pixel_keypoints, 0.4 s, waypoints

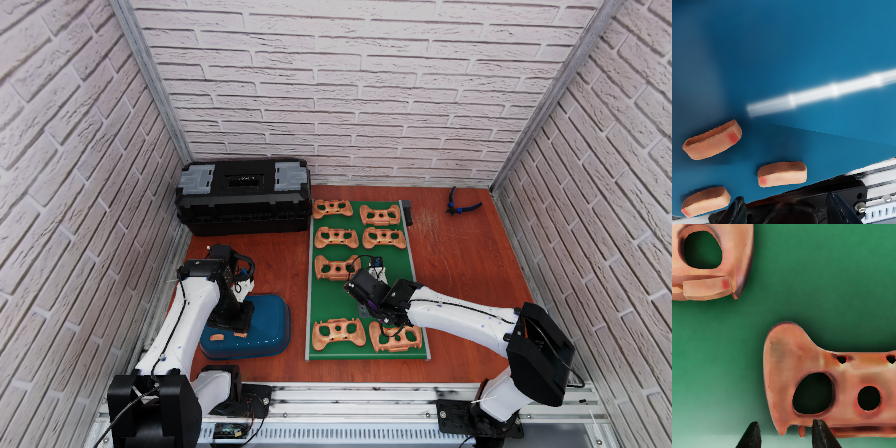R 105 208 867, -1 13 99, 100 -3 2, 29. L -245 256 786, 4 66 75, 98 13 -16, 42. Camera 900, 4 -60 -80

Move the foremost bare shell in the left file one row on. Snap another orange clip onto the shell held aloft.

R546620489527611489548610492 L388619500413656501392650499
